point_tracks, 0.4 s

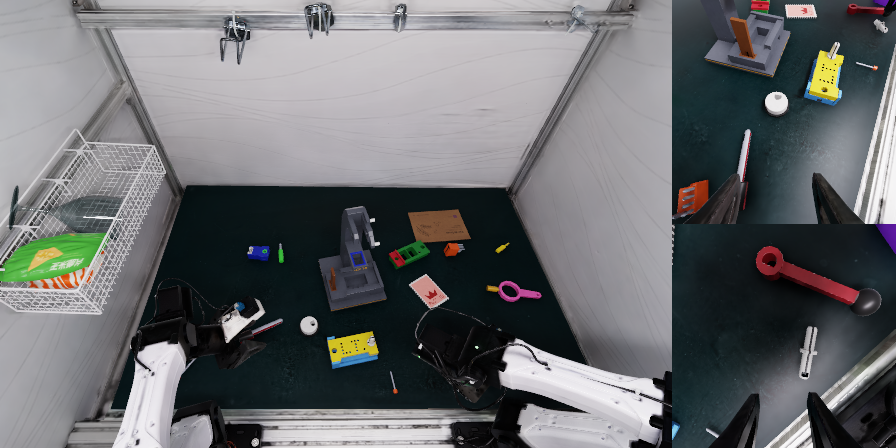R 268 327 777, 19 41 89, 69 60 -42, 37. L -178 243 776, 66 13 74, 49 67 -56, 59. Camera 877, 1 -64 -77
0: (465.5, 370.3, 0.669)
1: (447.1, 362.6, 0.788)
2: (468.6, 382.6, 0.765)
10: (204.1, 340.5, 0.687)
11: (261.7, 350.2, 0.754)
12: (248.9, 319.7, 0.798)

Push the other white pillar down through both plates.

0: (471.7, 373.6, 0.672)
1: (454.0, 369.6, 0.788)
2: (475.3, 391.4, 0.760)
10: (204.1, 340.6, 0.687)
11: (261.8, 350.5, 0.754)
12: (248.9, 319.8, 0.798)
